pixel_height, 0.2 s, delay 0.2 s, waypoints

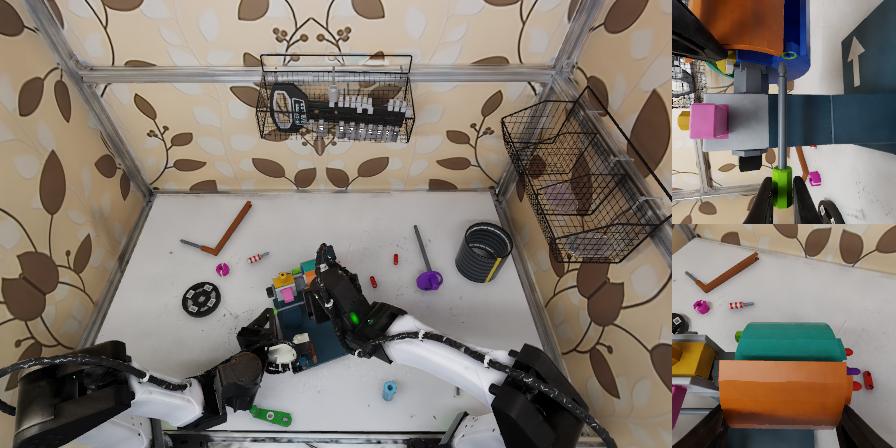R -37 727 412, -32 58 75, 93 5 36, 71. L -161 772 365, 17 17 97, 4 98 -18, 12. Camera 901, -1 78 63, 100 2 0

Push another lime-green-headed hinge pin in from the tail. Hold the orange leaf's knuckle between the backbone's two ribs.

R329289179503503499459 L269316129500501499488
